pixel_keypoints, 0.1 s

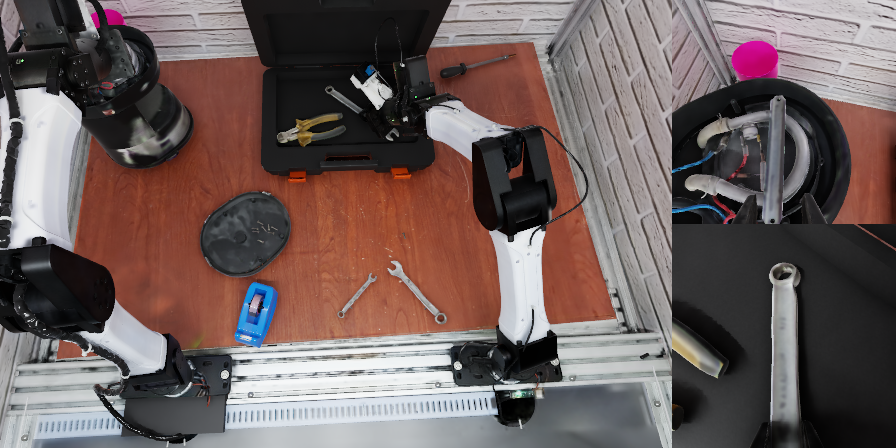R 70 -257 977, -55 -19 82, 66 -70 28, 17. L -380 -281 695, -23 -46 86, 96 -27 11, 25. Camera 856, 1 -35 -94

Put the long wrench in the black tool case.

R564332500527339502533331498 L251261500284242500259250500
